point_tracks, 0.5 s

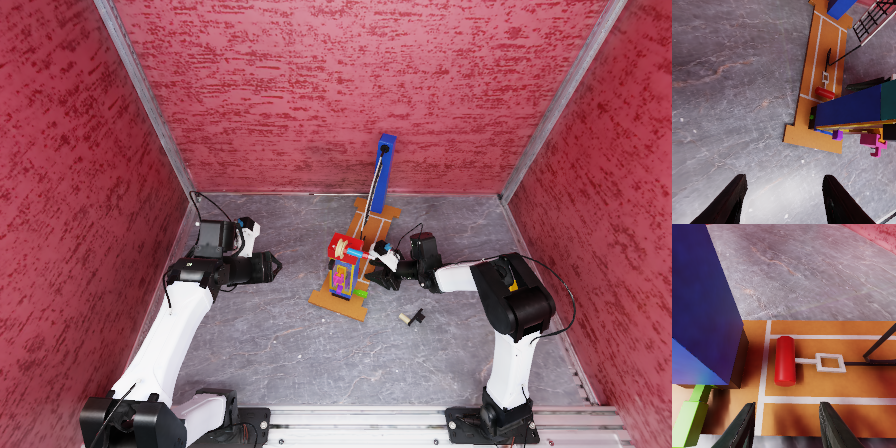R 107 137 985, -82 7 57, 35 -73 59, 43. L -166 105 800, 42 7 90, 90 -13 -41, 54. Camera 893, 1 -64 -77
0: (409.5, 270.1, 0.916)
1: (368.6, 278.6, 0.966)
2: (374.6, 261.5, 1.004)
10: (233.0, 270.0, 0.692)
11: (280.4, 266.1, 0.785)
12: (255.5, 268.5, 0.815)

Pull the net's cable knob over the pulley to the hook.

0: (408.7, 271.2, 0.918)
1: (367.9, 279.6, 0.969)
2: (374.1, 262.6, 1.007)
10: (222.4, 278.4, 0.702)
11: (268.2, 273.1, 0.801)
12: (243.6, 265.1, 0.826)
